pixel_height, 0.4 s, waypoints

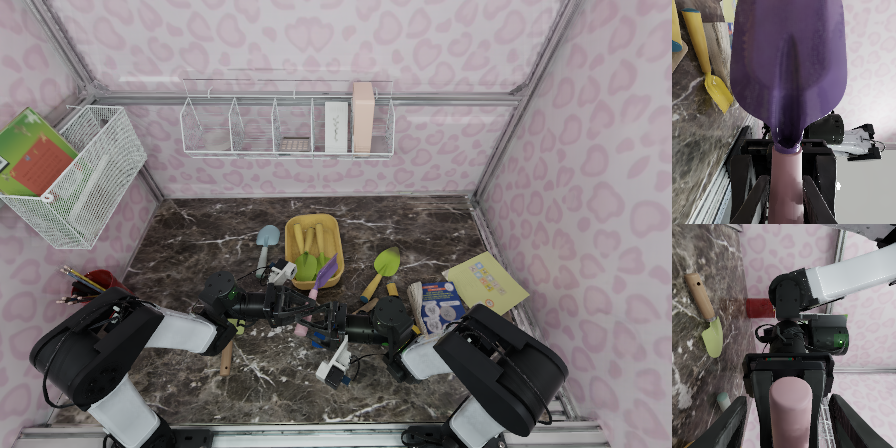R -70 632 246, -100 1 9, -1 -100 2, 60. L -59 630 286, 100 0 -2, 0 -100 -1, 22. Camera 803, 0 77 64, 100 0 0

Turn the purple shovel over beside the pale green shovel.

R307325171500500500501 L307309172500503500478
